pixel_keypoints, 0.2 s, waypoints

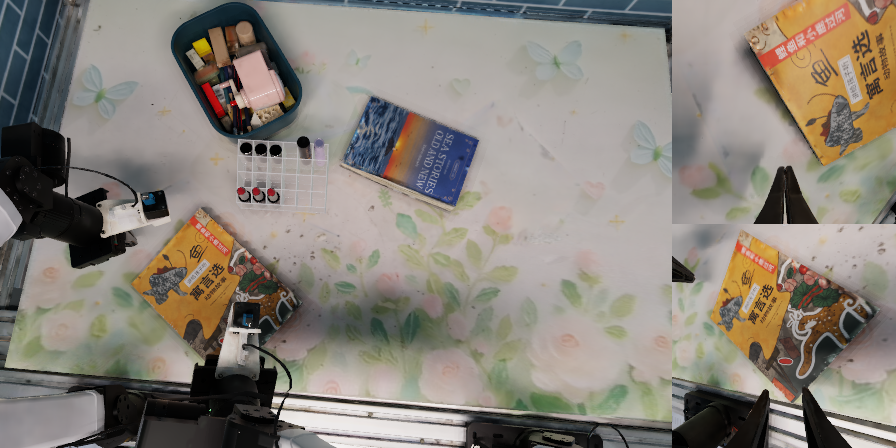R -149 187 640, -27 -24 93, 94 14 30, 27. L -324 26 709, 22 26 94, 29 90 -31, 0. Camera 750, 0 -23 -97

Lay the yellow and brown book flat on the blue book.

R400777510386700516416706509 L240488507303540492304524496
